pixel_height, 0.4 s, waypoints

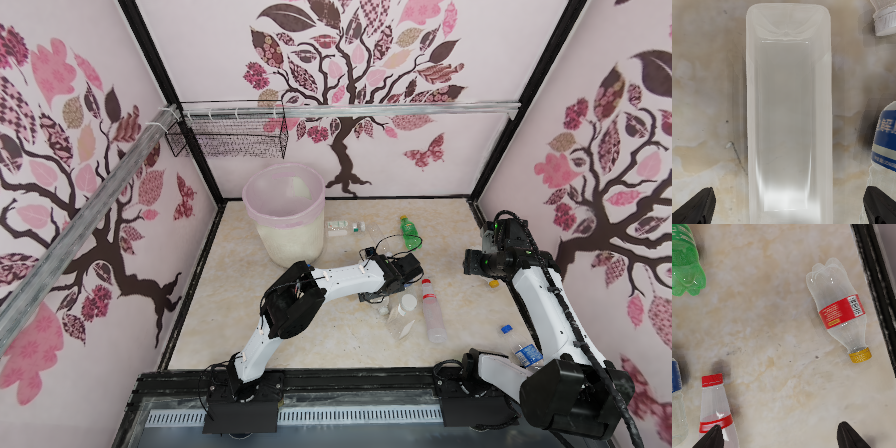R 405 680 426, 9 86 51, 98 0 -19, 65. L 122 798 425, -1 90 43, 97 -10 23, 88. Camera 868, -1 75 66, 100 1 0

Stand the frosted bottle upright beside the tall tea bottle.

R478265188500500500501 L376288042500500499501
